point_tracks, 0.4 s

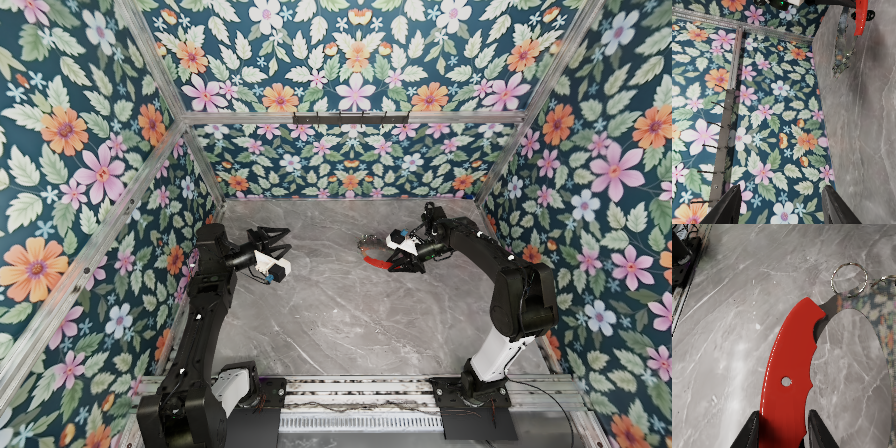R 171 127 842, -80 45 41, 1 -66 75, 28. L -134 42 728, 81 -33 50, -4 81 59, 51. Camera 894, -1 -63 -77
0: (428.1, 249.3, 0.793)
1: (392.8, 271.5, 0.824)
2: (390.6, 259.4, 0.859)
10: (241.5, 257.0, 0.669)
11: (286.5, 249.7, 0.749)
12: (284.5, 229.0, 0.707)

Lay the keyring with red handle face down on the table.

0: (435.2, 259.4, 0.797)
1: (402.5, 279.6, 0.851)
2: (400.9, 274.0, 0.863)
10: (241.4, 257.0, 0.669)
11: (286.5, 249.8, 0.749)
12: (284.5, 228.9, 0.707)
